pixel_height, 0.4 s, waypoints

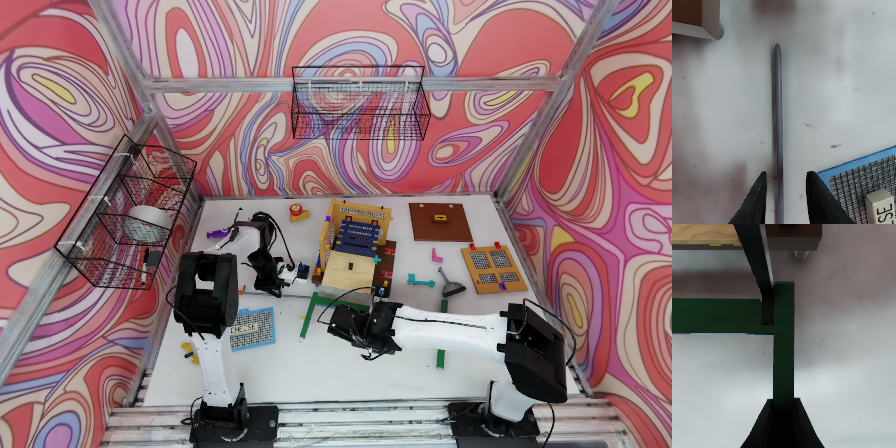R 91 819 303, 8 92 38, 98 1 -21, 14. L -173 863 452, 22 97 -13, -7 -12 -99, 26. Camera 905, 0 77 63, 100 1 0

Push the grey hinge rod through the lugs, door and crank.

R374335086500500500486 L283292024503500499500
